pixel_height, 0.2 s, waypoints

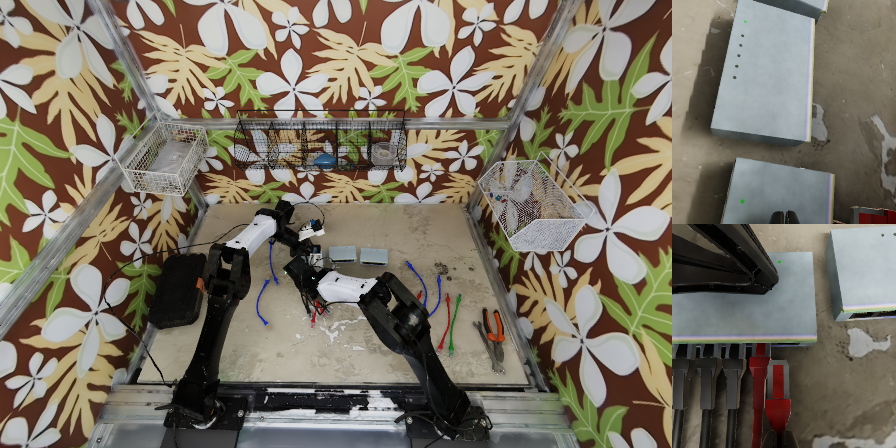R -79 851 495, 0 76 65, 100 1 -1, 6. L -91 843 585, 72 68 -11, 12 -27 -96, 0. Camera 886, -1 76 65, 100 2 0

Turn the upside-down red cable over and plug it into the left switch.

R319278023498500499494 L315253046501500499500
